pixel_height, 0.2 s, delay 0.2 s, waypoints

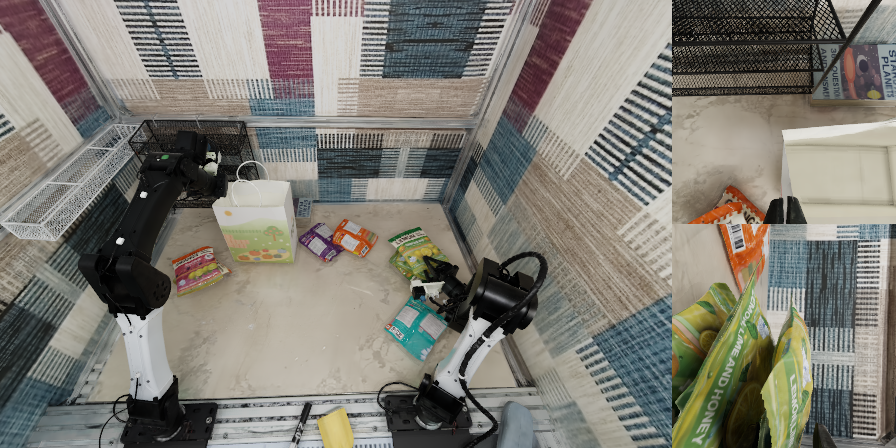R 294 714 497, -49 10 87, -3 -100 9, 29. L -340 537 624, 0 80 60, 100 1 -2, 3. Camera 807, 1 73 68, 100 -1 0

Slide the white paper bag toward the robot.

R431266100502500499501 L234193293503563498498
